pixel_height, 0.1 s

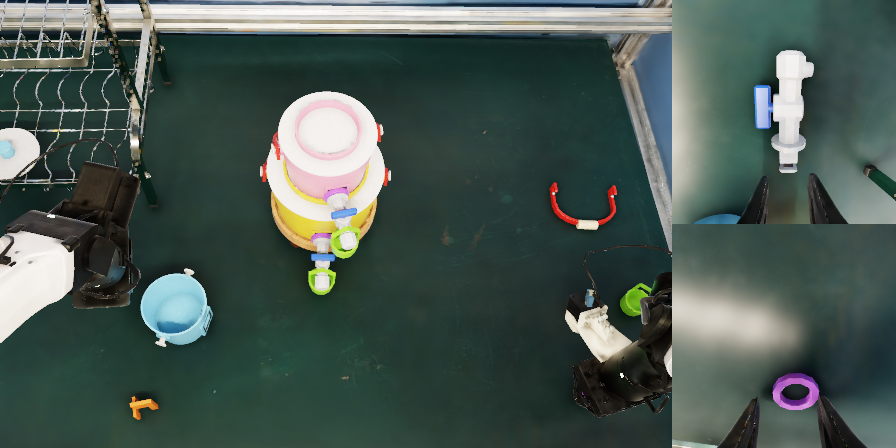R 388 845 164, -2 100 -2, 95 2 30, 43. L -265 821 314, -15 95 27, -8 -28 96, 28. Camera 866, 4 90 43, 100 -5 0

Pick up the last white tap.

R594389011501499499501 L111271036501500502499
